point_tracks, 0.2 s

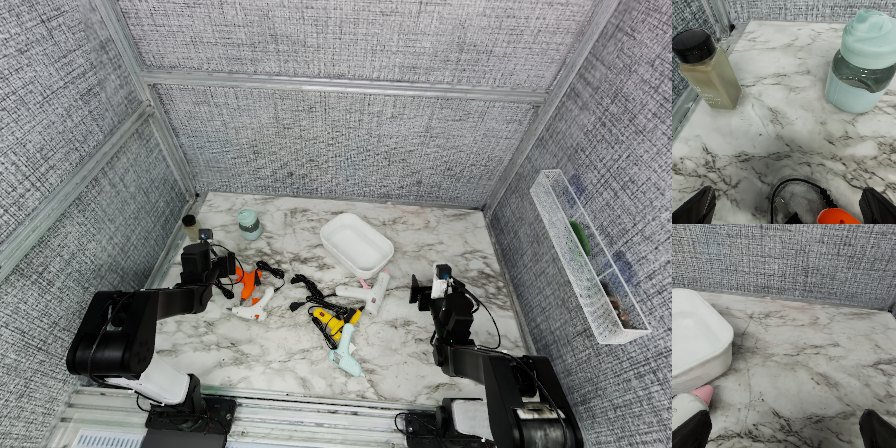R 267 153 863, 0 -58 81, 100 -4 -2, 89. L -372 97 943, -16 -32 93, 99 -3 16, 89. Camera 879, 2 -65 -76
0: (443.3, 313.2, 0.766)
1: (411.5, 279.0, 0.865)
2: (450.4, 277.6, 0.862)
10: (205.9, 274.0, 0.831)
11: (233.4, 254.8, 0.952)
12: (196.2, 256.4, 0.934)

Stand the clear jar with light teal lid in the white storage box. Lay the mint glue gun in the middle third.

0: (437.7, 319.8, 0.756)
1: (406.6, 290.3, 0.867)
2: (445.9, 286.7, 0.858)
10: (212.6, 258.8, 0.841)
11: (241.5, 245.8, 0.963)
12: (205.5, 245.9, 0.952)
